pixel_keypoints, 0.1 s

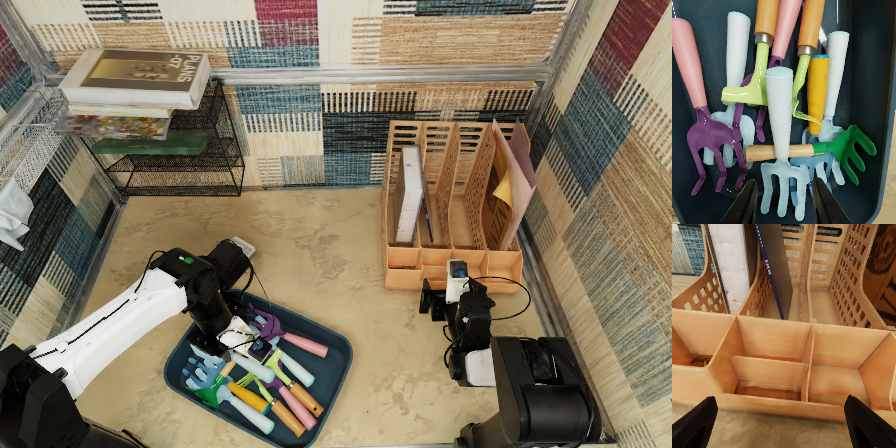R 257 135 940, 1 -53 85, 100 -6 -4, 94. L -202 240 796, 14 70 70, -53 65 -55, 39. Camera 899, -1 -63 -78

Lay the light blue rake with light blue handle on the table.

R624644500 L379640524390704524408672520
